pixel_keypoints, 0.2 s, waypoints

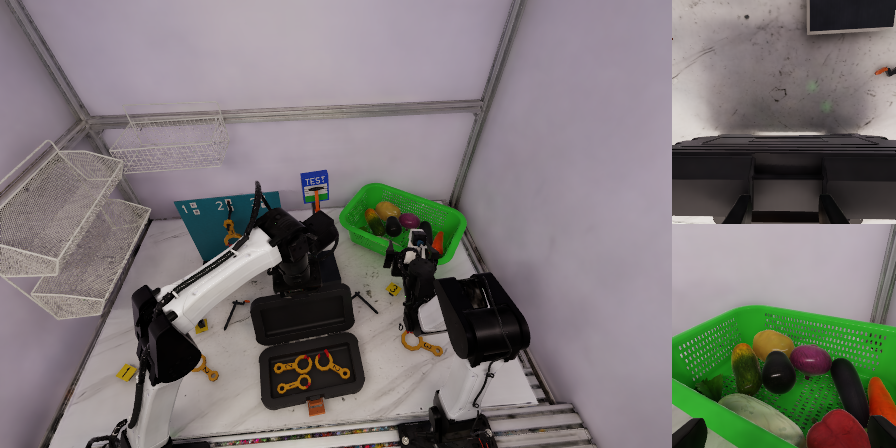R 202 60 888, 5 -65 75, 100 4 -3, 92. L -86 158 743, -2 58 82, 99 -12 12, 35. Camera 822, -1 -70 -72

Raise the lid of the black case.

R577582500 L460565499473599497455604500
